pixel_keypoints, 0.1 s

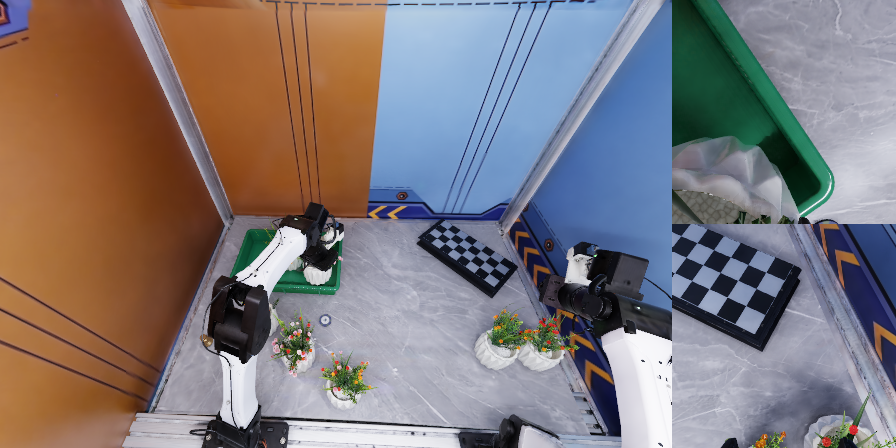R 515 157 649, 28 7 96, 91 28 -29, 46. L -27 128 855, 30 50 81, 79 34 -50, 10. Camera 852, -1 -68 -73

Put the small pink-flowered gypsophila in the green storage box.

R746614500701592500733606500 L474533532493553537489549530
